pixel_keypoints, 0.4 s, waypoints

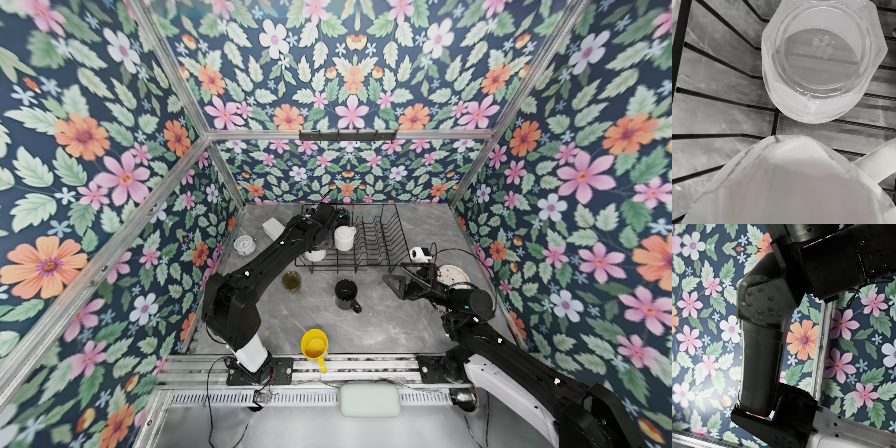R 159 132 543, -91 -42 -3, -26 51 82, 94. L -80 73 756, -10 20 97, 98 -14 13, 78. Camera 801, 0 -63 -77

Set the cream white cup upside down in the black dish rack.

R599600498571561493549582506 L481526529488530521473534528
